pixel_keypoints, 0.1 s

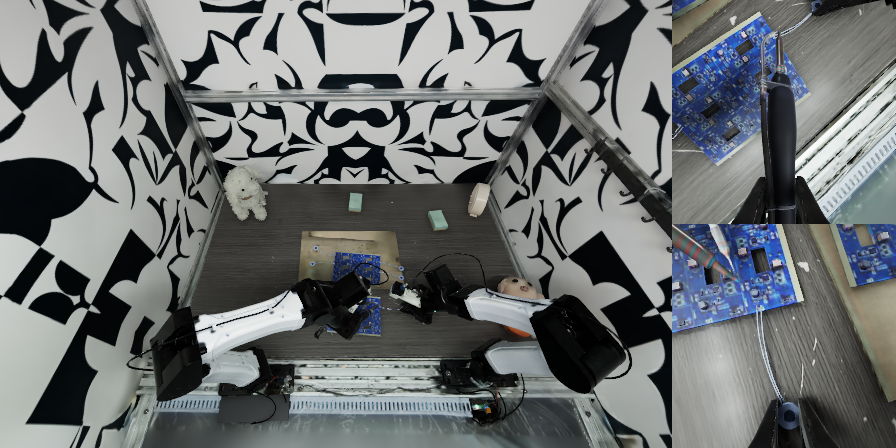R 219 267 906, -53 36 77, 31 -76 57, 16. L 40 271 766, 36 49 79, 74 37 -56, 18. Camera 900, 0 -60 -80

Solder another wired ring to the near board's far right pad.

R597616500567630503569618497 L499633500517652507511647494
